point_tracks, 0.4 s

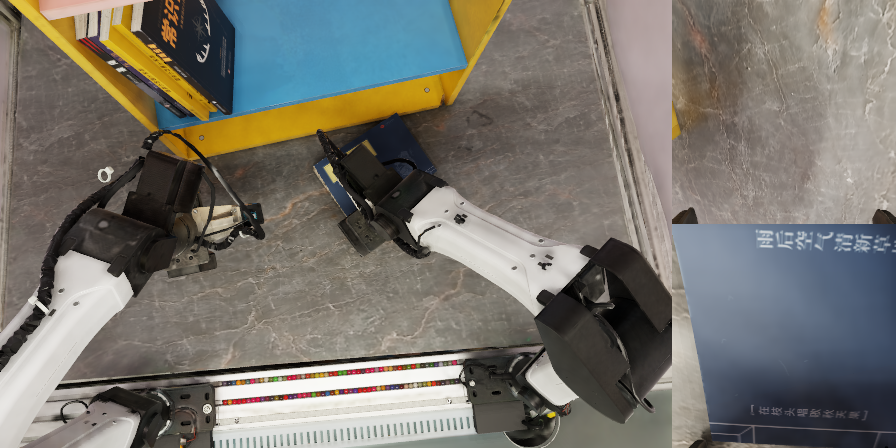R 66 -5 756, -10 7 99, 79 -60 12, 78. L -222 0 673, -7 -10 99, 19 97 11, 86. Camera 756, 0 -18 -98
0: (388.3, 214.7, 0.637)
1: (351.3, 237.8, 0.750)
2: (395.0, 204.6, 0.762)
10: (170.3, 233.9, 0.554)
11: (202.1, 257.0, 0.679)
12: (186.3, 190.8, 0.667)

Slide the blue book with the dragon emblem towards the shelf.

0: (356.5, 201.1, 0.636)
1: (322.8, 213.7, 0.753)
2: (375.2, 195.4, 0.758)
10: (170.4, 233.9, 0.554)
11: (202.1, 256.9, 0.679)
12: (186.3, 191.0, 0.667)
